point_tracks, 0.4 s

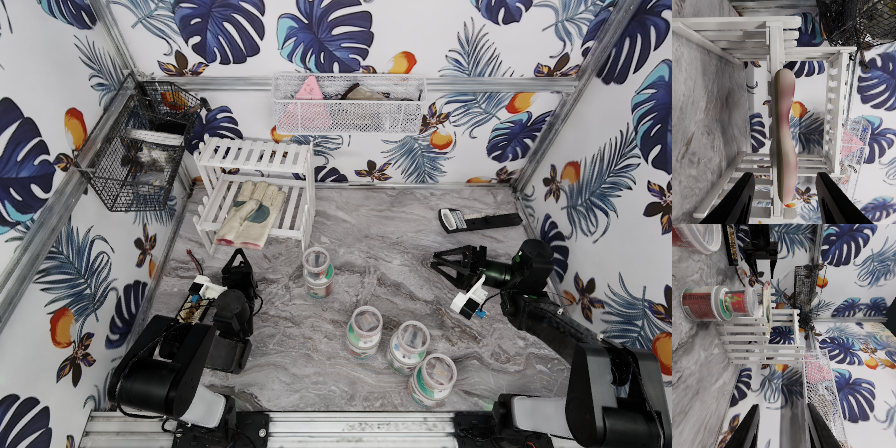R 226 82 776, -95 -22 20, -1 -64 -76, 36. L -236 88 871, -16 -75 64, 1 -65 -76, 46. Camera 892, 0 -62 -78
0: (494.8, 274.6, 0.752)
1: (435.5, 268.0, 0.798)
2: (440.8, 253.8, 0.755)
10: (240.1, 303.1, 0.794)
11: (238.3, 251.9, 0.846)
12: (243.5, 267.0, 0.896)

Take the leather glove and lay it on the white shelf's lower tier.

0: (494.8, 274.5, 0.752)
1: (435.5, 267.9, 0.798)
2: (440.8, 253.7, 0.755)
10: (240.0, 303.0, 0.790)
11: (238.0, 251.3, 0.840)
12: (243.6, 266.3, 0.891)
